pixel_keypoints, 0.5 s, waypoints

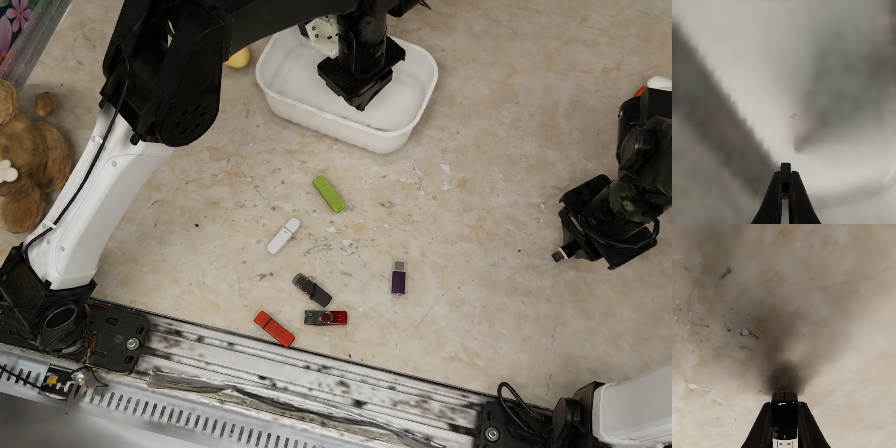R 316 27 762, -3 37 93, 48 82 -31, 16. L 35 -177 834, 2 40 92, 75 -61 25, 6. Camera 733, 0 -40 -92

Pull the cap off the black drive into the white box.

R783488506737535500747554506 L525230500528310499518323501
